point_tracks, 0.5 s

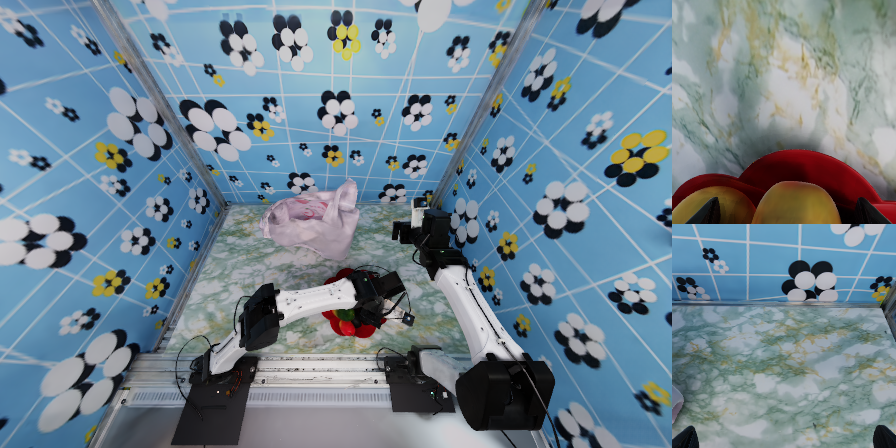R 253 3 702, -1 -35 94, 100 -1 0, 92. L 156 297 691, 37 56 74, -46 80 -37, 74. Camera 799, 0 -64 -77
0: (422.1, 239.2, 0.590)
1: (392.1, 225.0, 0.702)
2: (424.1, 224.7, 0.703)
10: (373.1, 300.5, 0.601)
11: (375.9, 323.6, 0.673)
12: (386.3, 297.2, 0.708)

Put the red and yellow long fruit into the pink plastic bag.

0: (422.0, 239.2, 0.590)
1: (392.1, 225.0, 0.702)
2: (424.1, 224.7, 0.702)
10: (373.1, 300.6, 0.601)
11: (380.1, 313.0, 0.687)
12: (382.3, 307.4, 0.694)
